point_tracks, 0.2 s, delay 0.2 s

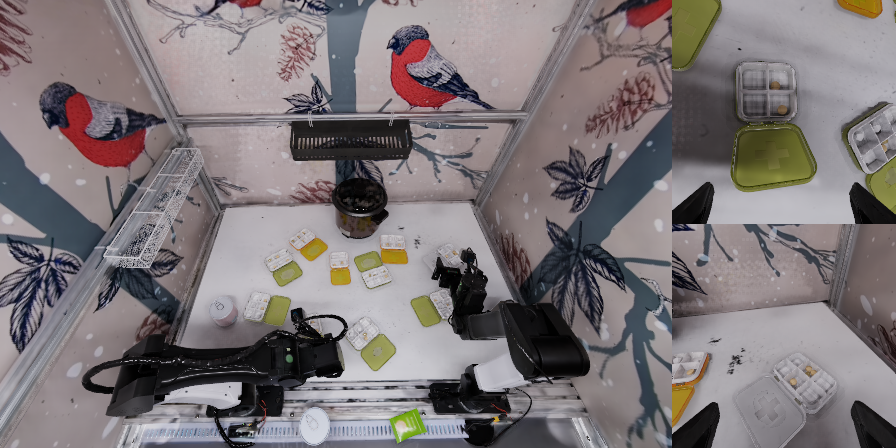R 390 129 908, 18 -58 80, 98 14 -12, 91. L -65 341 765, 10 16 98, 96 -27 -5, 91. Camera 887, -1 -65 -76
0: (460.2, 291.0, 0.813)
1: (436.5, 260.3, 0.915)
2: (470.9, 265.6, 0.902)
10: (303.4, 360.1, 0.647)
11: (331.8, 341.1, 0.762)
12: (293.9, 351.0, 0.768)

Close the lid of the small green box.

10: (305.5, 357.3, 0.659)
11: (331.3, 338.9, 0.776)
12: (293.7, 348.7, 0.778)
